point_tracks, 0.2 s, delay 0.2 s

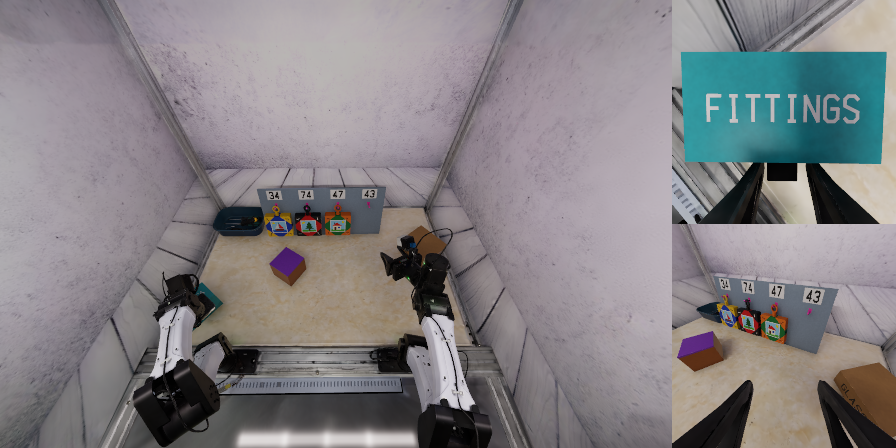R 194 98 763, -41 -48 78, 90 -32 28, 64. L -493 325 798, -33 44 84, 58 -61 54, 41. Camera 893, 0 -66 -75
0: (415.8, 274.9, 0.670)
1: (381.5, 256.6, 0.751)
2: (401.8, 247.9, 0.775)
10: (192.9, 310.0, 0.698)
11: (207.6, 306.8, 0.815)
12: (192.2, 320.8, 0.781)

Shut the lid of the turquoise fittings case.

10: (187.9, 307.4, 0.662)
11: (204.2, 305.0, 0.779)
12: (187.7, 319.7, 0.745)
